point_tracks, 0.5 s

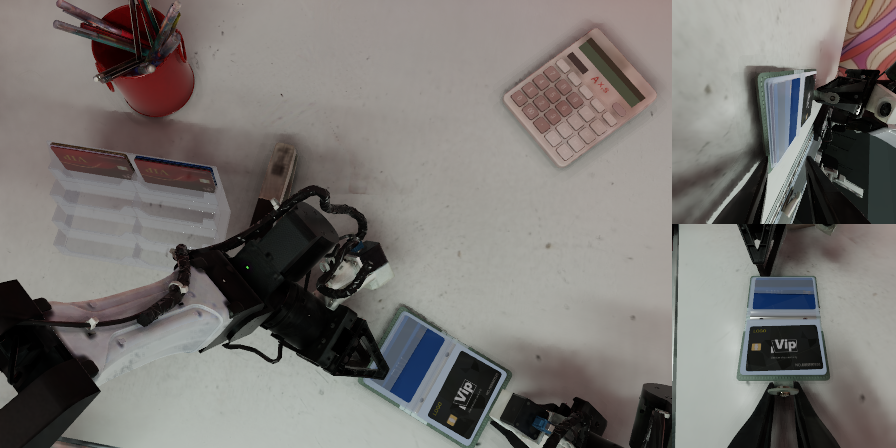R 192 220 766, -61 -20 76, 52 -83 21, 21. L 37 158 767, 71 56 42, 47 6 -88, 34. Camera 817, -1 -24 -97
0: (604.8, 470.4, 0.674)
1: (498.5, 436.0, 0.761)
2: (515.5, 403.9, 0.770)
10: (289.6, 310.8, 0.716)
11: (381.7, 370.4, 0.743)
12: (356.7, 358.8, 0.791)

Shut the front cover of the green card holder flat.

0: (605.0, 470.6, 0.674)
1: (503.0, 427.9, 0.764)
2: (511.4, 412.2, 0.768)
10: (308.3, 317.2, 0.696)
11: (403.1, 376.5, 0.724)
12: (375.7, 363.8, 0.772)
